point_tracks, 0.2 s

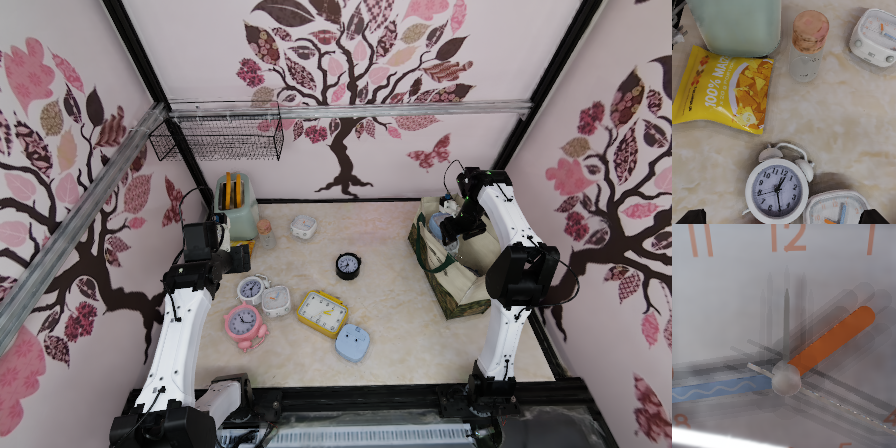R 371 50 884, 0 63 77, 96 -22 19, 68. L -278 84 767, -5 -6 100, 100 -7 5, 70. Camera 891, -1 -64 -77
0: (470.0, 214.5, 0.791)
1: (443.2, 243.3, 0.876)
2: (468.1, 236.7, 0.892)
10: (216.4, 264.2, 0.647)
11: (249.5, 253.8, 0.769)
12: (215.6, 256.3, 0.764)

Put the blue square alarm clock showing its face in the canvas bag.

0: (468.2, 215.0, 0.806)
1: (445.6, 241.6, 0.895)
2: (463.5, 237.4, 0.905)
10: (216.4, 264.2, 0.647)
11: (249.6, 253.8, 0.769)
12: (215.6, 256.3, 0.764)
